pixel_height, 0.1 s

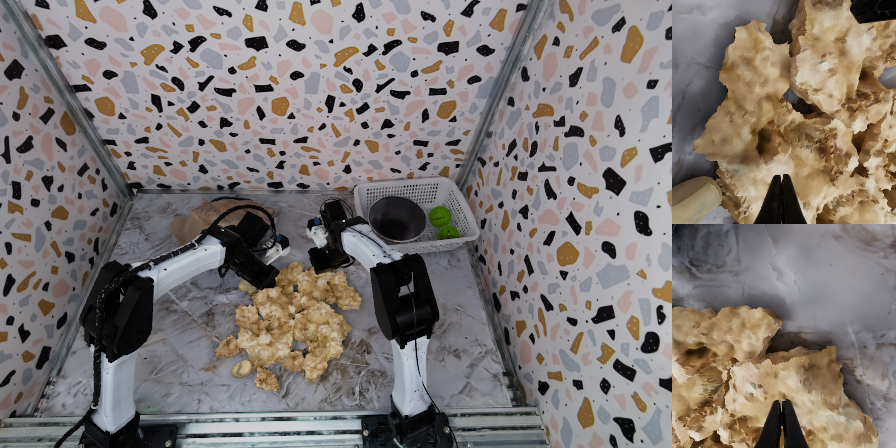R -18 855 535, -37 92 15, 84 26 48, 0. L -142 856 481, 39 92 7, 74 -26 -62, 0. Camera 930, 3 78 63, 100 -4 0

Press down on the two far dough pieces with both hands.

R321274057493501495501 L269289056495499506500
